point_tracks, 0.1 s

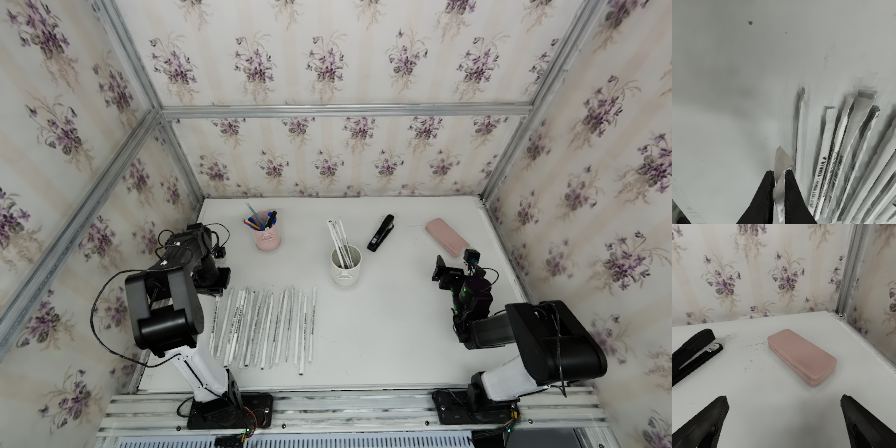R 356 112 900, 12 -64 76, 99 12 -5, 84. L -352 208 897, 0 67 74, 100 -2 2, 7. Camera 877, 0 -65 -76
0: (462.6, 293.6, 0.809)
1: (437.0, 258.9, 0.903)
2: (471.8, 263.3, 0.898)
10: (205.4, 271.1, 0.808)
11: (222.8, 293.3, 0.897)
12: (213.9, 293.6, 0.897)

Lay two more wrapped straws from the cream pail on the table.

0: (462.6, 293.5, 0.809)
1: (436.9, 258.8, 0.903)
2: (471.8, 263.3, 0.898)
10: (210.8, 276.6, 0.838)
11: (226.9, 298.1, 0.926)
12: (219.0, 298.2, 0.925)
